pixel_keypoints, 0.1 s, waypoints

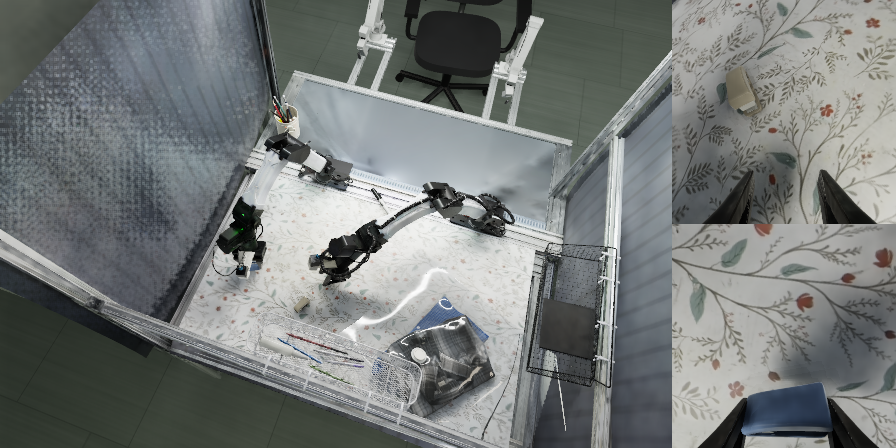R -292 142 1501, 0 74 67, -99 -7 8, 57. L -39 182 1467, -61 61 50, -28 -76 58, 44. Camera 1448, 0 -45 -89

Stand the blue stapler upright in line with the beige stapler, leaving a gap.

R406523490418570472398568469 L514536485488548490490576484
